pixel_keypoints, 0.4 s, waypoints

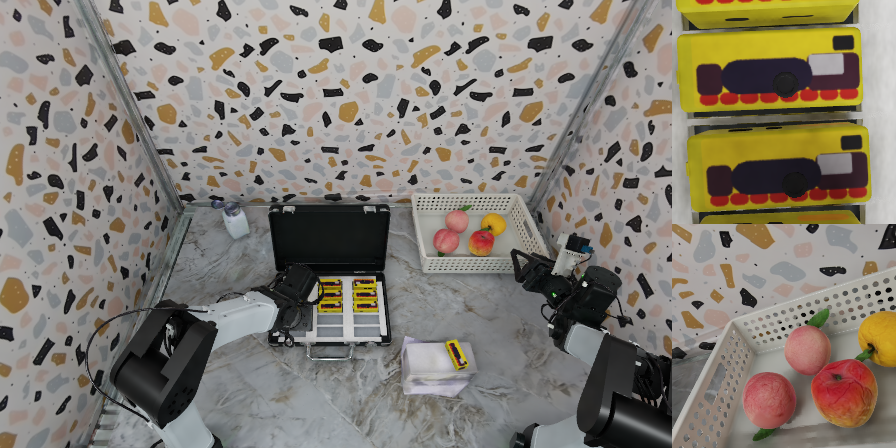R 438 74 862, -22 -59 78, 90 18 39, 59. L -107 233 928, 0 29 96, 100 2 0, 60. Camera 873, 0 -67 -74

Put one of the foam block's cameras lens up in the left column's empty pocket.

R724604500675544498701551502 L450632492474636493438635493
